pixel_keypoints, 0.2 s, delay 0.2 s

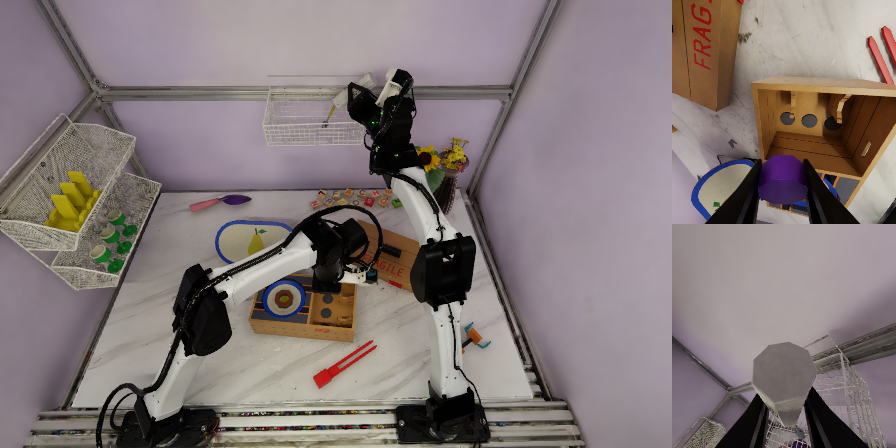R 51 -324 816, -39 -82 43, 63 10 77, 33. L -17 150 853, 2 48 88, -9 87 -48, 37. Camera 881, 0 -63 -77

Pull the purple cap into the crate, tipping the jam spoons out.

R544343479508293478522291454 L491560501492599503493576495
